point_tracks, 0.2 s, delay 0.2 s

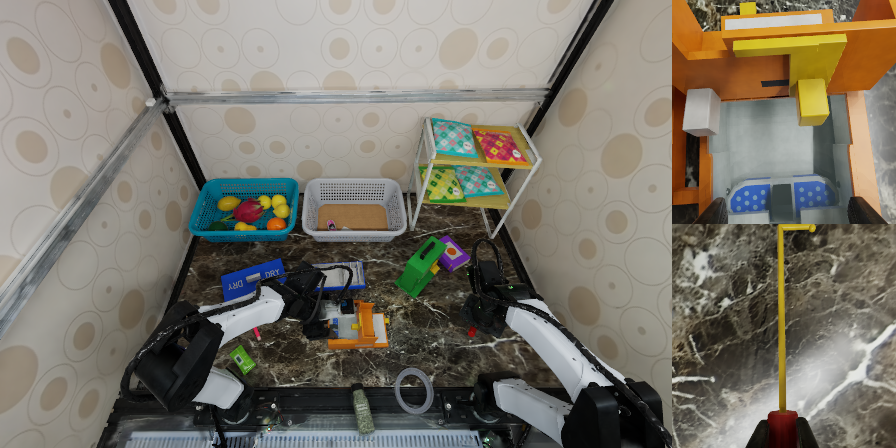R 385 266 817, 20 46 87, 79 44 -42, 16. L -7 278 828, 59 53 62, -3 77 -64, 65. Camera 875, 0 -64 -77
0: (487.3, 312.3, 0.713)
1: (470.4, 317.5, 0.825)
2: (483.3, 325.0, 0.810)
10: (305.6, 308.9, 0.754)
11: (333.1, 339.8, 0.801)
12: (334.1, 309.5, 0.855)

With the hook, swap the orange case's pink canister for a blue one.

0: (480.8, 305.9, 0.741)
1: (479.2, 310.5, 0.845)
2: (484.5, 316.6, 0.833)
10: (305.3, 309.5, 0.755)
11: (332.1, 341.1, 0.801)
12: (333.1, 310.5, 0.857)
